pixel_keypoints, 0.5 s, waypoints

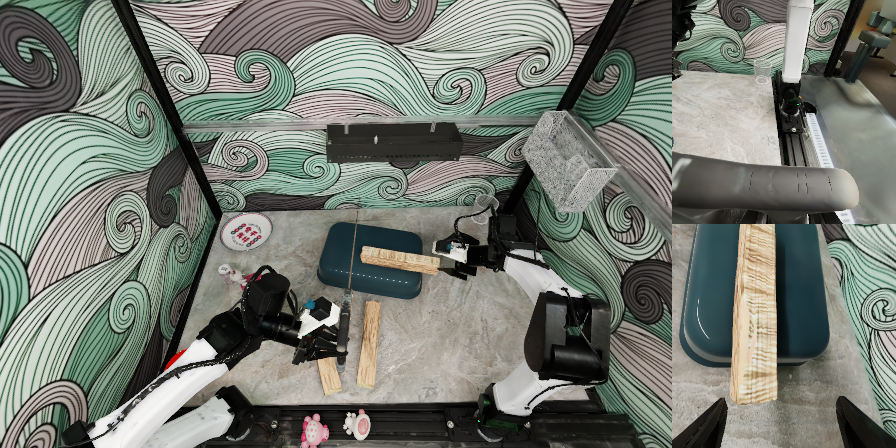R 319 93 911, -53 7 84, 20 -96 21, 81. L 12 247 629, 94 32 10, -13 63 -77, 27. Camera 897, -3 -67 -74

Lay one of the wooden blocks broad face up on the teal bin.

R642533515602571473603531511 L450655500506687517506674484
